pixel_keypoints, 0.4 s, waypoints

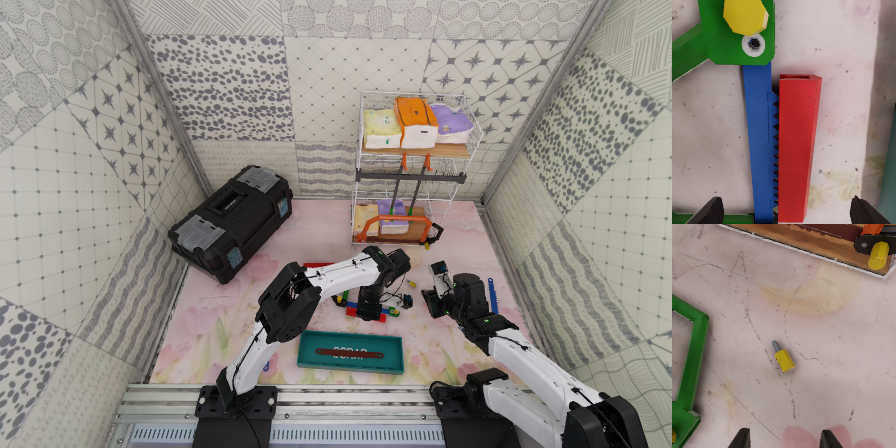R 283 202 867, -23 -13 97, 95 -25 19, 39. L 97 251 877, -2 63 78, -17 76 -62, 72. Camera 894, 1 -63 -78

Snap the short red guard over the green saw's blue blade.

R619624500584606499603595501 L536597506530648503533601509
